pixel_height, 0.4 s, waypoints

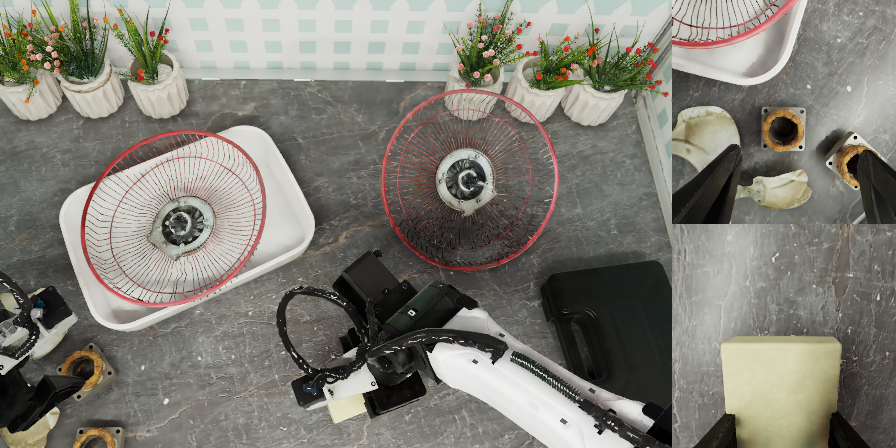R 53 802 157, -25 96 -9, -37 -2 93, 58. L -315 729 166, 42 84 35, 64 -1 -76, 74. Camera 867, 2 90 43, 100 -2 0

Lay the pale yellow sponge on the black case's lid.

R368382083499501498498 L056362137499501501501
